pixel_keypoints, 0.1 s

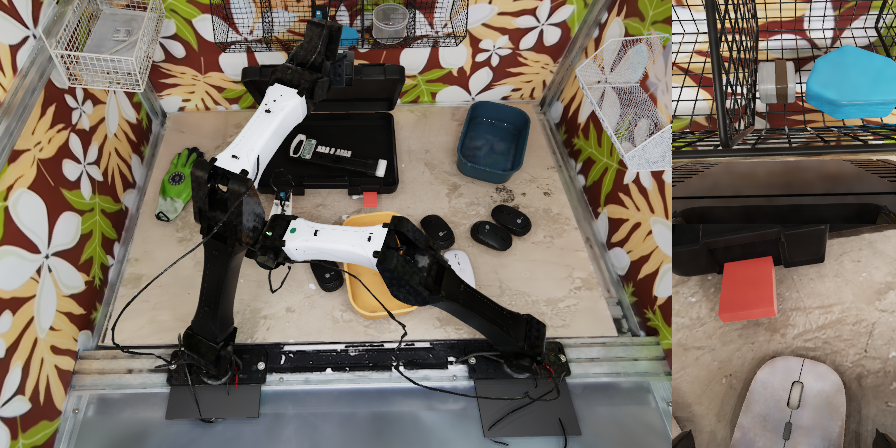R -123 15 961, 2 -24 97, 99 13 2, 85. L -30 -356 897, 3 -53 85, 100 2 -3, 85. Camera 869, -2 -52 -86

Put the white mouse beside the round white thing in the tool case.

R440541514424513512471522511 L483277501512260500461259500
